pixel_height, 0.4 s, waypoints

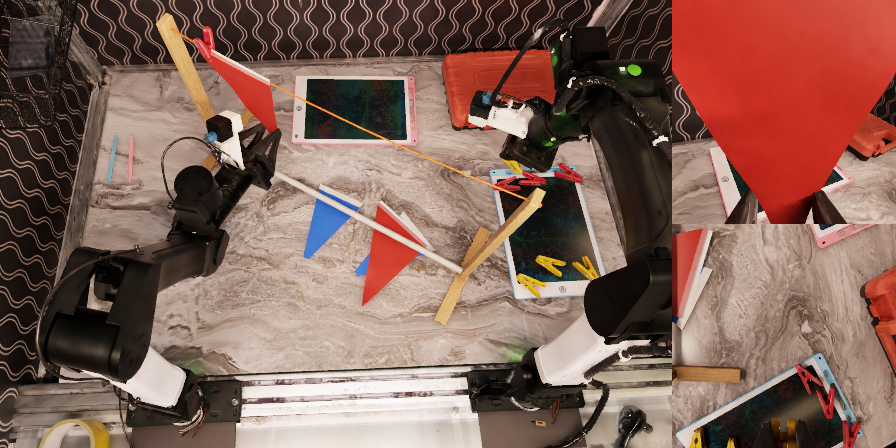R 287 656 390, -20 96 21, 43 -11 90, 14. L -125 675 439, 51 0 86, 84 -24 -49, 34. Camera 866, -1 93 37, 100 1 0

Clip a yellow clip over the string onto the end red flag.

R462109299520504538486 L268134191499500499494
